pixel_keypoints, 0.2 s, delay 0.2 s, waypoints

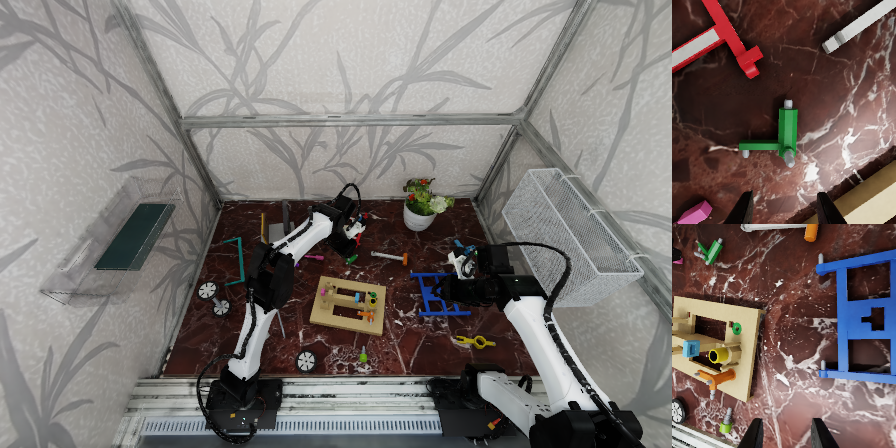R 292 190 771, -40 24 88, 90 29 33, 27. L 33 98 967, 25 51 82, 68 51 -52, 36. Camera 888, -1 -64 -77

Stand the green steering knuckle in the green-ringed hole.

R639600498595598498610604501 L503526529518557522505541528
